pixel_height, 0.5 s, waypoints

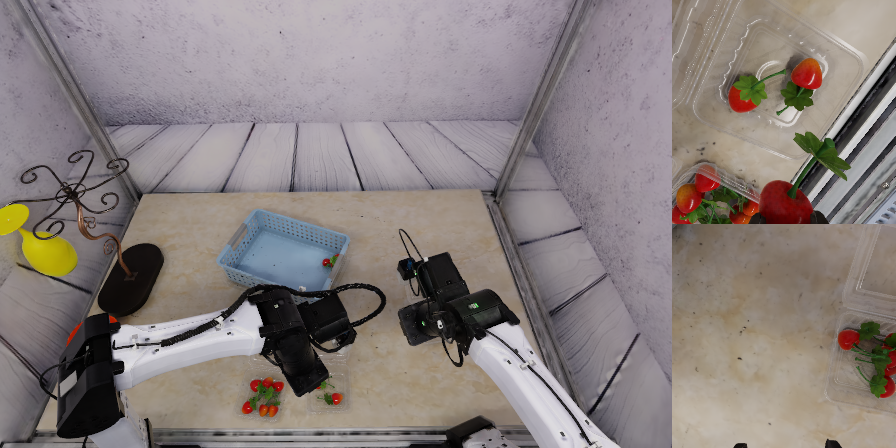R 151 706 358, -16 89 43, 93 -1 36, 31. L -59 755 255, 12 99 -6, 53 -12 -84, 17. Camera 874, -1 75 66, 100 1 0

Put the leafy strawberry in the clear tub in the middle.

R414320169499500501501 L315397045493500500494
